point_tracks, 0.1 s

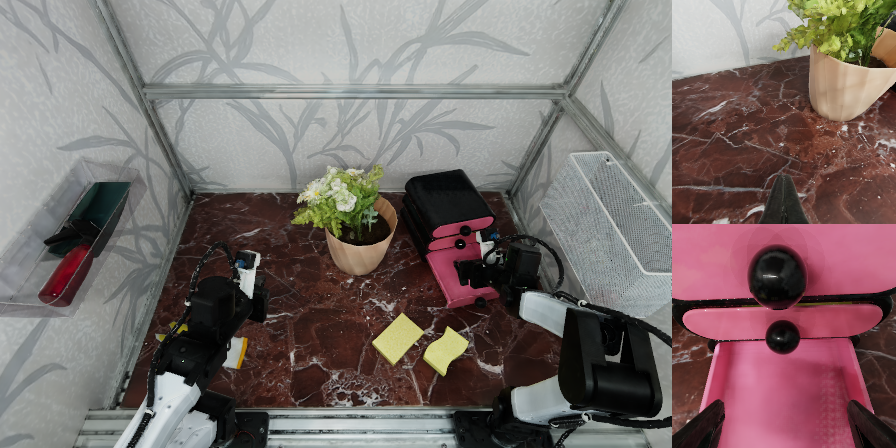R 370 102 933, -18 -24 95, 98 -15 15, 87. L -168 128 771, 27 -38 88, 95 23 -20, 0. Camera 882, 0 -64 -77
0: (500.2, 279.2, 0.819)
1: (453.9, 264.8, 0.925)
2: (490.1, 258.5, 0.941)
10: (232.3, 313.9, 0.665)
11: (265.1, 282.3, 0.769)
12: (257.0, 280.0, 0.773)

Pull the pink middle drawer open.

0: (501.8, 275.0, 0.814)
1: (454.3, 258.7, 0.917)
2: (490.7, 250.9, 0.933)
